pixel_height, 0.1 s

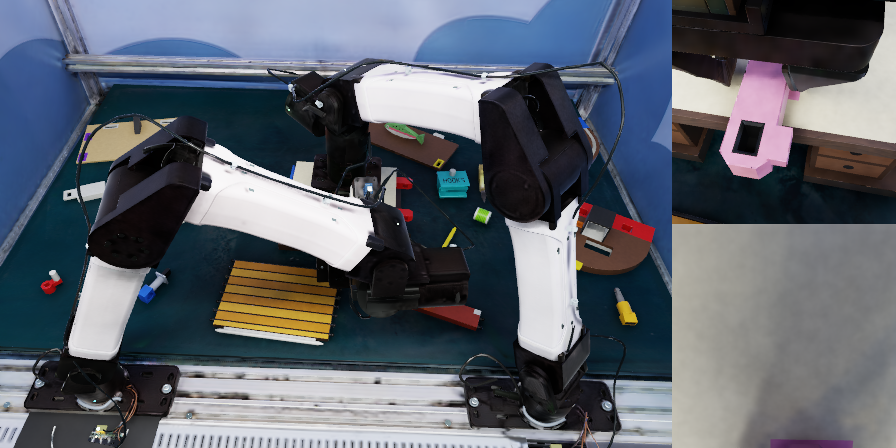R 18 589 581, 1 99 15, 100 0 -8, 34. L 33 581 487, -11 55 83, 99 4 10, 87. Camera 686, 0 74 68, 100 0 0

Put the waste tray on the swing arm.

R348204099501501500501 L358246105500500500501
